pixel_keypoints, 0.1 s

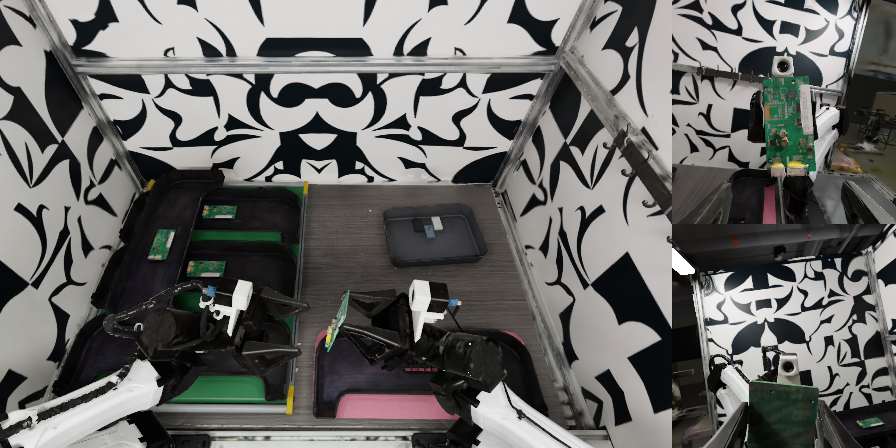R 20 127 546, -86 -41 -31, 6 -68 73, 47. L -60 160 590, 96 -11 -25, -12 66 -74, 72. Camera 911, 1 -61 -79

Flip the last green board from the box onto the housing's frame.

R580672500513659507514608493 L403660494466694491478622489
